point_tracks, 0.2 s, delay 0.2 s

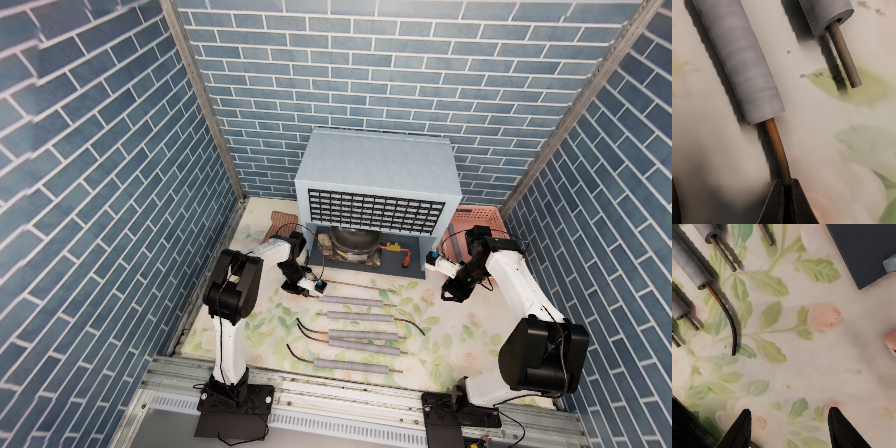R 342 203 816, -18 59 79, 65 -53 55, 51. L -107 245 949, 30 76 58, -47 65 -60, 5. Camera 906, 0 -64 -77
0: (471.6, 273.6, 0.721)
1: (443.7, 299.1, 0.797)
2: (453.5, 283.4, 0.835)
10: (292.3, 271.3, 0.879)
11: (303.7, 296.4, 0.942)
12: (307.5, 290.6, 0.957)

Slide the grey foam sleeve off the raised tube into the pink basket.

0: (449.1, 276.2, 0.724)
1: (425.5, 303.3, 0.797)
2: (431.2, 284.0, 0.840)
10: (297.8, 268.0, 0.839)
11: (309.8, 293.0, 0.906)
12: (312.9, 288.3, 0.918)
